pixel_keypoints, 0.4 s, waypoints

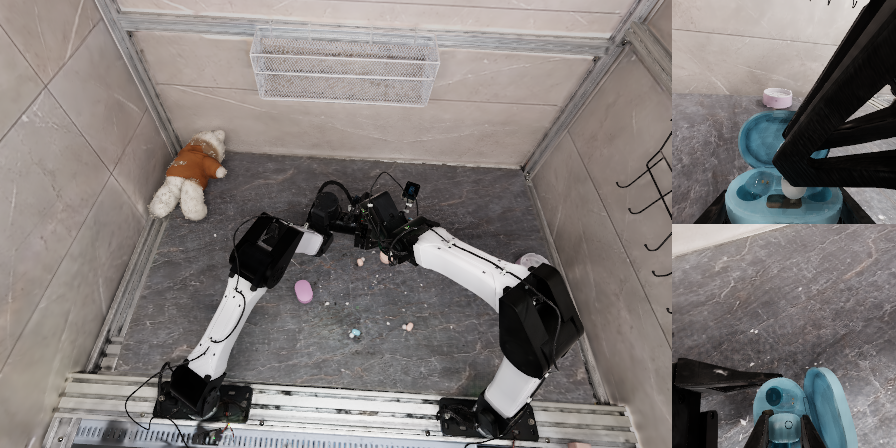R 154 2 882, 21 -19 96, 93 35 -14, 19. L 144 17 923, 98 16 -12, -20 77 -61, 59. Camera 869, 3 -55 -83

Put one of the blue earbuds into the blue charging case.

R557510504555486499567493502 L509499502552526505555495498
